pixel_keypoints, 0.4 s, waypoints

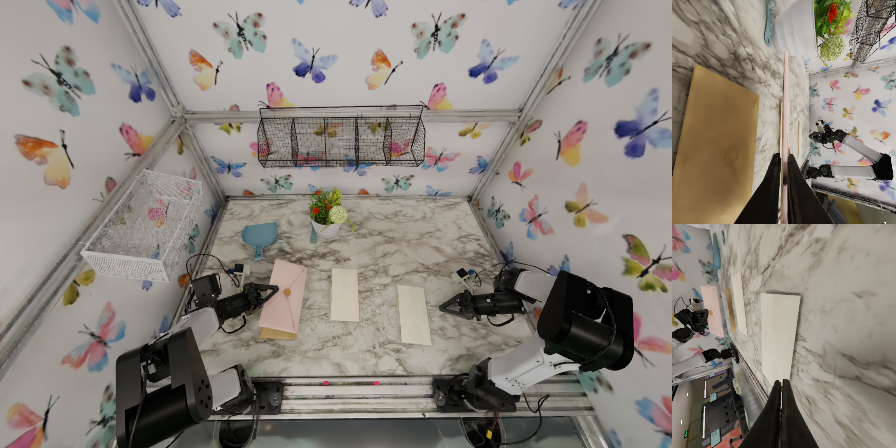R 337 261 749, -79 28 55, 61 50 62, 0. L -193 203 737, 76 -19 62, 42 -58 -70, 5. Camera 796, 0 -63 -77

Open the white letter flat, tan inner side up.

R650623497606630490608633490 L397622500438597505436600496
